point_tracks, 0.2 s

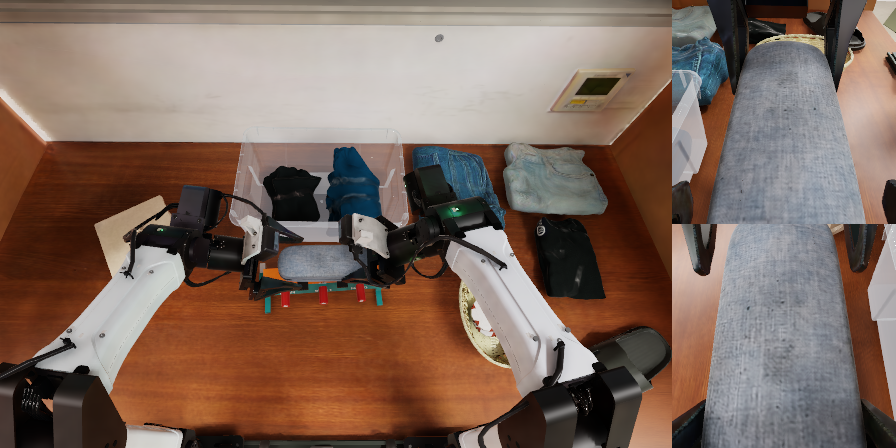R 23 67 644, -76 32 57, 0 -87 49, 61. L -70 68 643, 94 16 30, 1 87 -50, 87. Camera 820, 1 -47 -88
0: (408.7, 242.7, 0.576)
1: (349.6, 284.3, 0.625)
2: (348.8, 241.5, 0.664)
10: (225.4, 253.3, 0.607)
11: (294.5, 291.8, 0.616)
12: (297.1, 235.7, 0.669)

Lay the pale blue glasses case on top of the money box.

0: (408.7, 242.7, 0.576)
1: (349.5, 281.4, 0.627)
2: (348.8, 244.1, 0.662)
10: (225.3, 253.6, 0.607)
11: (294.9, 282.2, 0.625)
12: (296.7, 244.2, 0.661)
